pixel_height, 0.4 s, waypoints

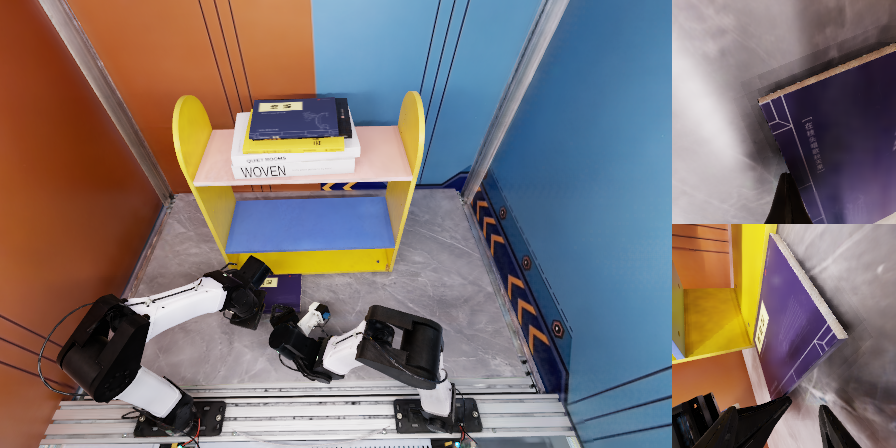R -157 823 360, -49 44 75, 25 90 -36, 59. L -227 849 376, 5 98 18, 25 -19 95, 0. Camera 873, 0 77 64, 100 0 0

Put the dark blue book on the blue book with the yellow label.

R278316046499500500500 L258301056510499498501
